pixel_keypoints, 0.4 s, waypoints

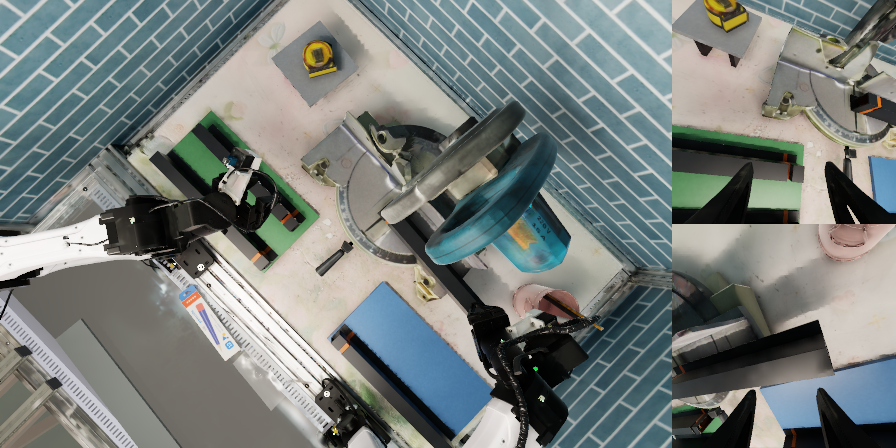R 296 194 737, 5 -25 97, 33 92 22, 53. L -143 -67 713, 59 -39 71, 76 57 -32, 64. Camera 909, 0 -5 -100

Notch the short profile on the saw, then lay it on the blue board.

R674674512655615522632660506 L403511481472504444455447411
